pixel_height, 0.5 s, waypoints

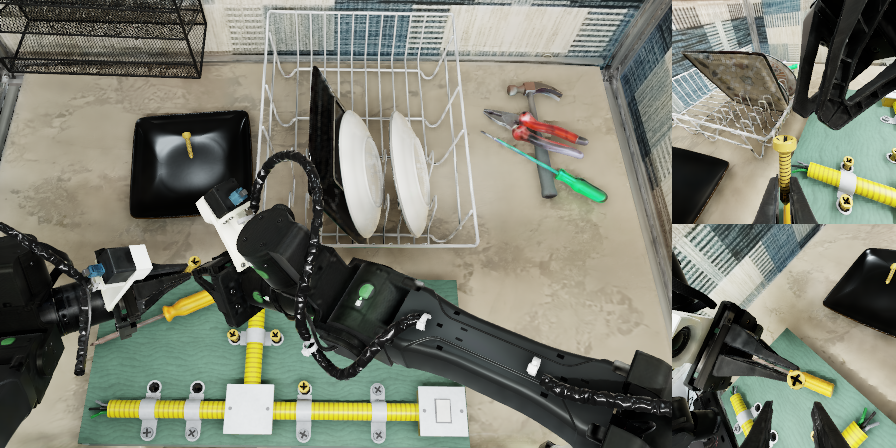R -134 658 239, -74 57 34, 62 41 67, 29. L -184 701 247, 88 24 41, 40 9 -91, 7. Camera 881, 2 91 42, 100 -2 0

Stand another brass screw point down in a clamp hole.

R198264206500500499501 L179275180500500500493
